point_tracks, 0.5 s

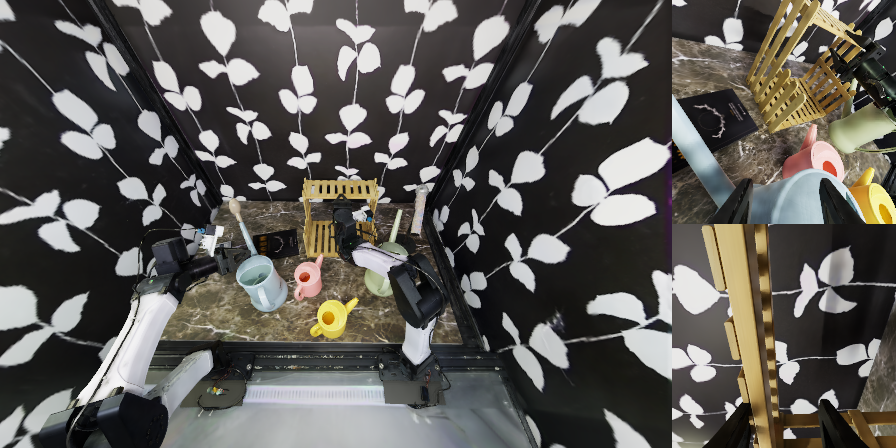R 20 -89 779, -2 -76 65, -4 65 76, 49. L -305 94 652, 66 -25 71, 73 2 -68, 48. Camera 799, 1 -64 -77
0: (342.2, 224.5, 0.701)
1: (341.7, 194.5, 0.753)
2: (340.6, 207.5, 0.806)
10: (201.6, 267.5, 0.568)
11: (247.7, 253.8, 0.629)
12: (239.1, 251.5, 0.675)

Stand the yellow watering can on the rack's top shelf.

0: (358.1, 228.0, 0.658)
1: (355.6, 196.0, 0.711)
2: (355.1, 210.0, 0.764)
10: (211.3, 275.0, 0.514)
11: (260.4, 259.7, 0.582)
12: (248.6, 254.9, 0.623)
